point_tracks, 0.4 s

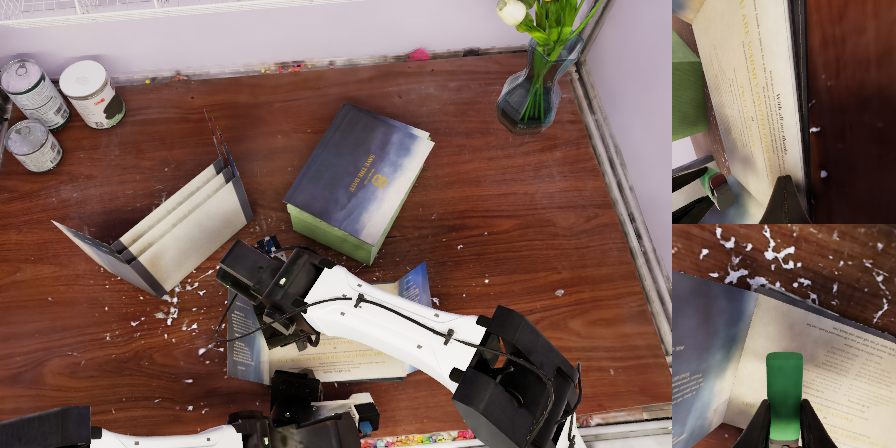R -60 146 835, -7 30 95, 92 -35 18, 23. L -45 229 837, 15 -32 94, -7 94 33, 0. Camera 874, -2 -43 -90
0: (296.1, 309.1, 0.721)
1: (282.1, 327.2, 0.831)
2: (309.0, 316.3, 0.839)
10: (288.2, 429.1, 0.724)
11: (306.0, 381.7, 0.840)
12: (306.7, 370.4, 0.833)

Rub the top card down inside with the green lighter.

0: (287.8, 311.2, 0.726)
1: (282.8, 323.7, 0.840)
2: (295.4, 319.2, 0.843)
10: (287.3, 429.1, 0.726)
11: (305.0, 383.6, 0.842)
12: (305.9, 372.2, 0.836)
